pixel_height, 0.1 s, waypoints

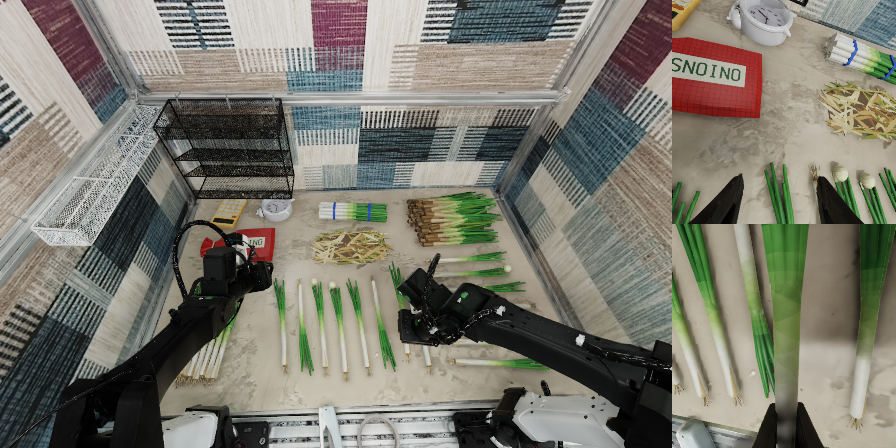R 161 715 239, -23 96 13, 97 24 -2, 13. L -209 684 402, 21 64 74, 95 -32 1, 54. Camera 798, -1 78 63, 100 1 0

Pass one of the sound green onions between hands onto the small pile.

R386324127500497545498 L279279121472516460479
